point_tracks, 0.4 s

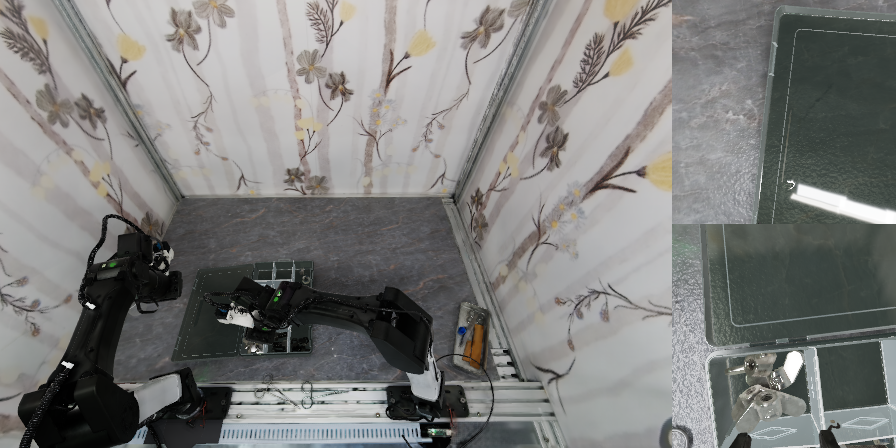R -214 279 780, -46 51 72, 8 -79 61, 30. L -438 182 793, -5 36 93, 99 -13 10, 20. Camera 887, 0 -64 -77
0: (268.9, 316.2, 0.693)
1: (253.1, 338.7, 0.764)
2: (257.8, 319.7, 0.795)
10: (149.9, 284.1, 0.682)
11: (181.8, 290.3, 0.796)
12: (166.2, 292.6, 0.791)

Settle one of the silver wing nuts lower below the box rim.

0: (260.6, 319.9, 0.706)
1: (249.6, 345.4, 0.775)
2: (253.0, 326.1, 0.807)
10: (149.9, 284.1, 0.682)
11: (181.7, 290.4, 0.796)
12: (166.3, 292.6, 0.792)
